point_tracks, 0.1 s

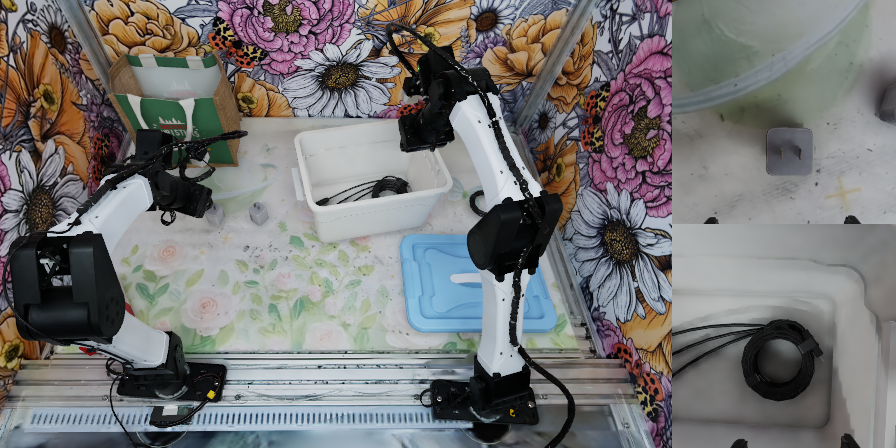R 166 -173 872, -16 17 97, 96 -19 19, 39. L -311 -53 899, 10 8 99, 95 30 -12, 55. Camera 844, 2 -55 -83
0: (434.2, 121.2, 0.755)
1: (399.5, 146.5, 0.866)
2: (424.9, 142.4, 0.877)
10: (169.5, 191.8, 0.780)
11: (212.4, 205.2, 0.894)
12: (182.1, 195.5, 0.903)

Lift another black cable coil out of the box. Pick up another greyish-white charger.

0: (424.1, 121.5, 0.739)
1: (390.7, 147.1, 0.851)
2: (416.6, 142.0, 0.862)
10: (169.5, 191.8, 0.780)
11: (212.5, 205.2, 0.894)
12: (181.9, 195.3, 0.903)
